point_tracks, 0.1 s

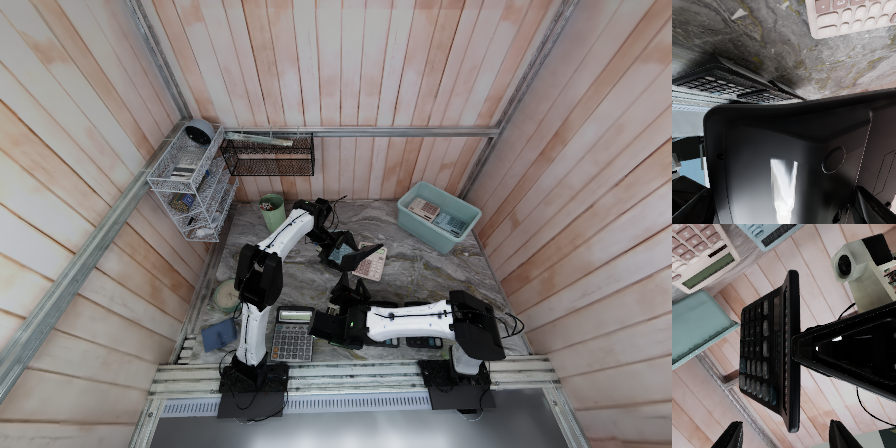R 49 167 758, 12 -66 74, -83 -48 -29, 49. L 43 118 824, 72 64 26, 53 -76 38, 80. Camera 893, 0 -63 -78
0: (348.8, 315.4, 0.670)
1: (361.2, 283.3, 0.768)
2: (342.9, 274.0, 0.749)
10: (322.4, 237.1, 0.793)
11: (356.6, 247.7, 0.844)
12: (341.2, 272.2, 0.805)

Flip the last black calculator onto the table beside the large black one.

0: (348.9, 315.2, 0.668)
1: (361.4, 283.0, 0.767)
2: (342.9, 273.5, 0.747)
10: (322.9, 237.6, 0.798)
11: (355.0, 251.3, 0.843)
12: (343.4, 269.5, 0.814)
